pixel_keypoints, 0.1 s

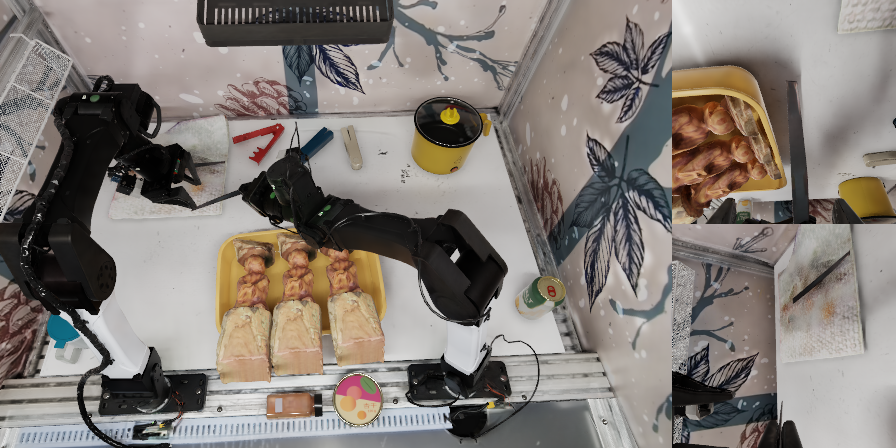R -186 -71 838, -75 -27 60, 44 47 77, 1. L -289 -63 817, 39 44 81, 1 -88 47, 48. Camera 883, 1 -50 -86

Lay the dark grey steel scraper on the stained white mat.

R442472502401445503405452498 L309400502358429500354468505
